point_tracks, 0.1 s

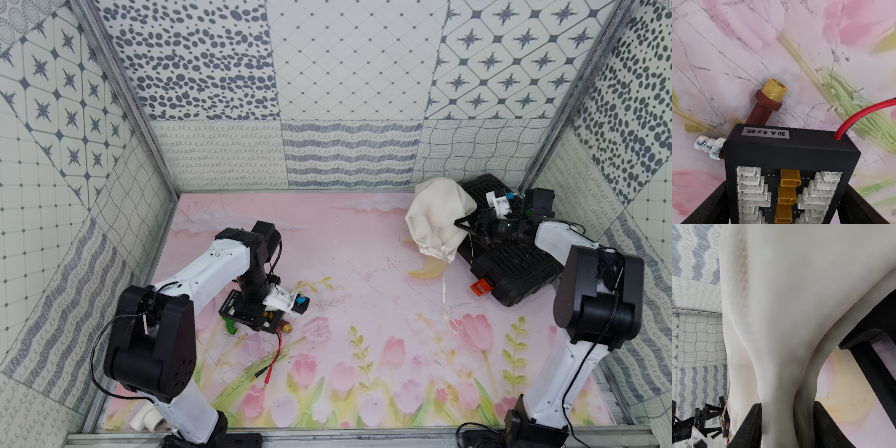R 325 8 963, -71 -7 70, 56 54 63, 33. L -172 205 862, 0 68 73, -22 71 -66, 70. Camera 883, 0 -64 -77
0: (509.7, 231.3, 0.880)
1: (457.9, 221.7, 0.947)
2: (465.1, 232.6, 0.980)
10: (253.7, 283.5, 0.774)
11: (254.9, 330.1, 0.832)
12: (268.6, 296.2, 0.892)

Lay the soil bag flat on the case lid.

0: (521.9, 226.3, 0.868)
1: (474.4, 215.5, 0.955)
2: (477.3, 219.6, 0.967)
10: (272.2, 280.1, 0.771)
11: (274.5, 317.4, 0.846)
12: (281.9, 298.9, 0.877)
